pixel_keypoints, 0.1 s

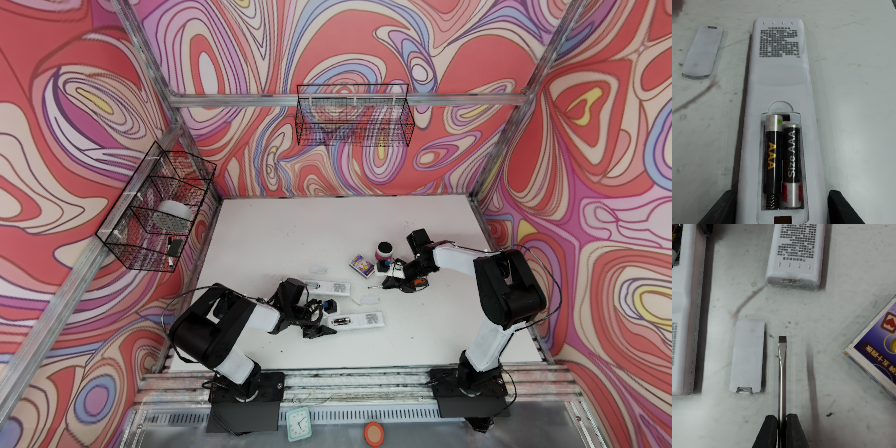R 167 205 922, -66 52 55, -4 -75 67, 4. L -13 314 875, 81 34 48, 7 76 -65, 50. Camera 891, -1 -64 -77

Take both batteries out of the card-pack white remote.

R578565516550591520549585512 L463637500497654515495640485
